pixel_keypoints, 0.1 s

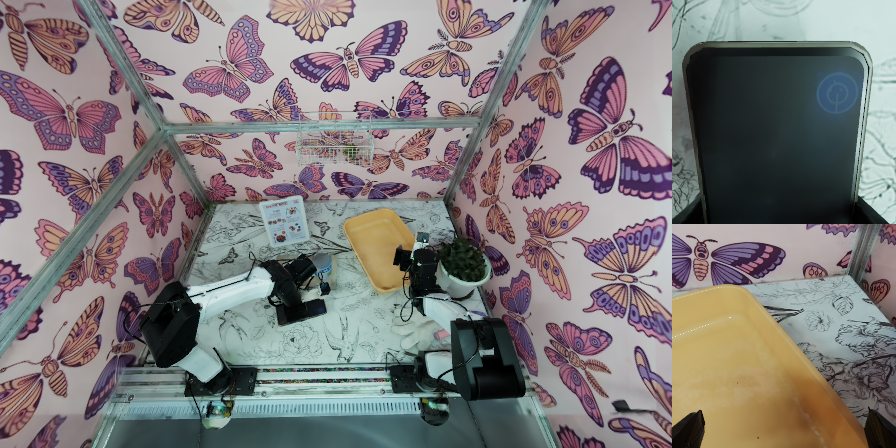R 278 92 896, 17 -47 87, 98 12 -13, 91. L -117 282 842, 16 62 77, 29 72 -64, 76. Camera 891, -2 -63 -77

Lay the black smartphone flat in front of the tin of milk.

R581570500 L464598504477638507475602499
